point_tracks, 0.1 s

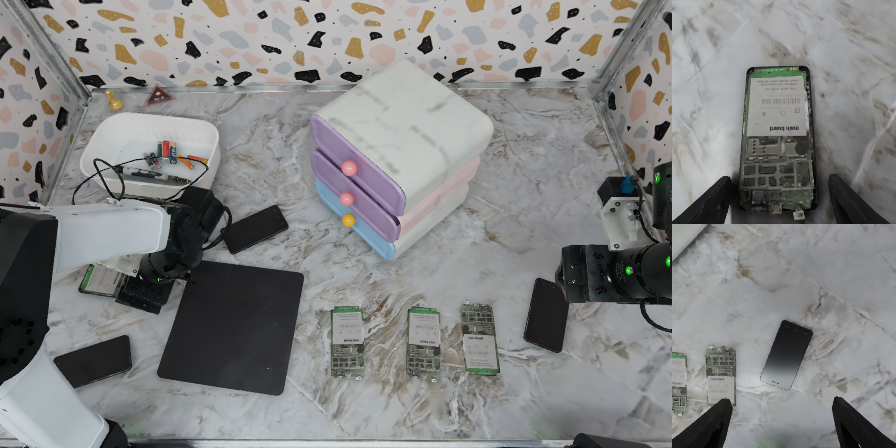R 338 71 574, 3 18 98, 100 1 -3, 72. L -333 97 736, -64 31 71, 15 -84 51, 72. Camera 697, -2 -50 -87
0: (653.7, 271.5, 0.456)
1: (555.7, 277.4, 0.576)
2: (626.8, 278.3, 0.573)
10: (164.8, 263.2, 0.652)
11: (149.7, 257.0, 0.760)
12: (128.8, 306.4, 0.713)

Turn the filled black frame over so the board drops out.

0: (653.7, 271.5, 0.456)
1: (556.0, 277.4, 0.576)
2: (626.5, 278.4, 0.573)
10: (166.5, 261.8, 0.649)
11: (147.8, 252.8, 0.754)
12: (127.1, 303.1, 0.708)
